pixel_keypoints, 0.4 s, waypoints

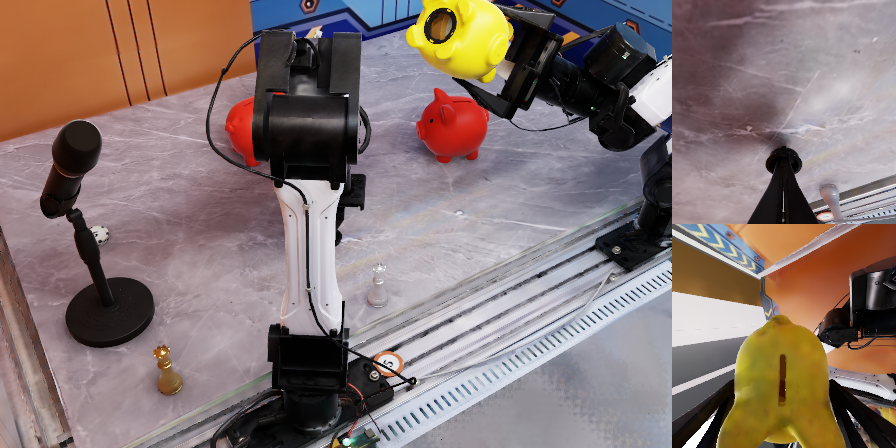R 183 -226 869, -87 -27 -41, -40 88 27, 94. L -9 14 1012, 1 74 67, 100 4 -6, 1. Camera 712, 0 -75 -66

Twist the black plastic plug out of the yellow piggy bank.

R713284500657193506630274494 L492425501498523498487522498
